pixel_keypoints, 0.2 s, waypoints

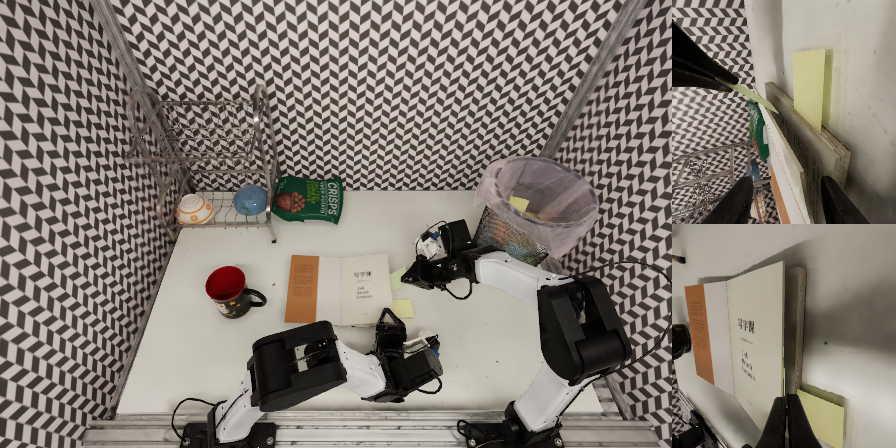R 183 145 918, -62 30 72, 77 38 51, 0. L 125 240 878, 1 -53 85, -3 85 53, 45. Camera 877, -1 -63 -77

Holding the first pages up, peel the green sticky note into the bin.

R608568500568582502571583498 L558696503551650504554620499
